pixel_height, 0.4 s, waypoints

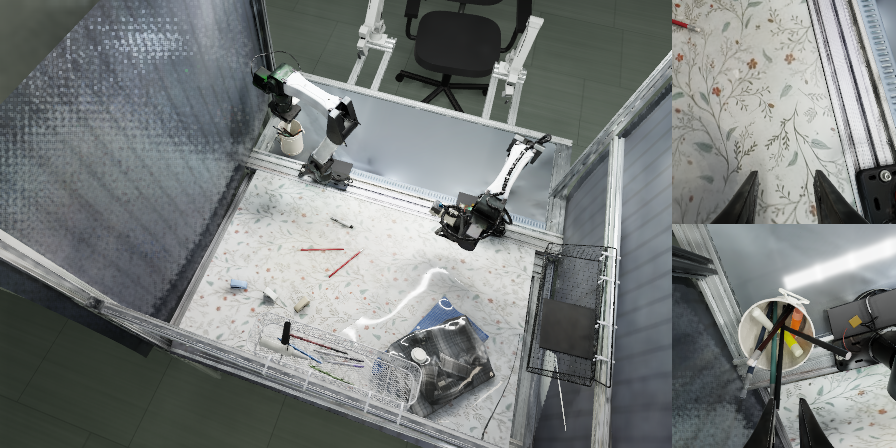R -176 1243 1051, 1 99 15, 80 8 -59, 18. L 362 1323 648, -50 82 27, 48 0 88, 38. Camera 1448, 0 89 45, 100 0 0

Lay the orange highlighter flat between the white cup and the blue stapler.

R290114191503527492499 L441228125500500500499
